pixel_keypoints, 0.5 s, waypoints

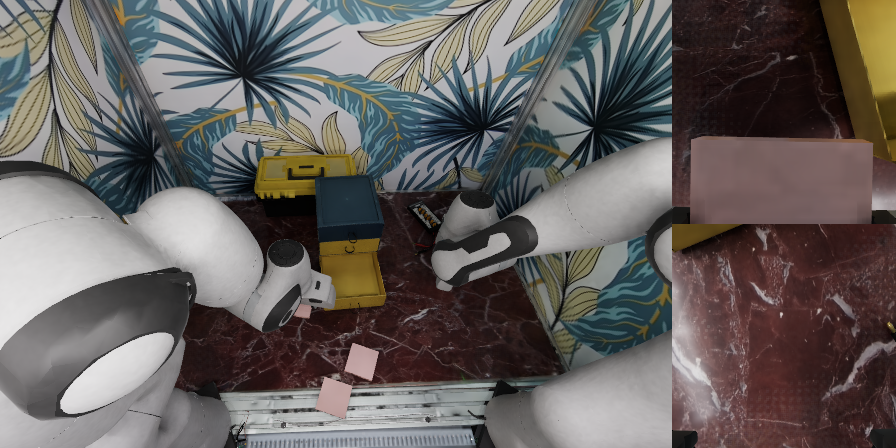R 302 123 869, 0 63 78, 28 -75 60, 78. L -102 212 820, -2 56 83, 99 14 -7, 74. Camera 872, 1 -63 -78

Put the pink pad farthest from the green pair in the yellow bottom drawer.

R617527500603587497605541503 L486549487502578496471579486
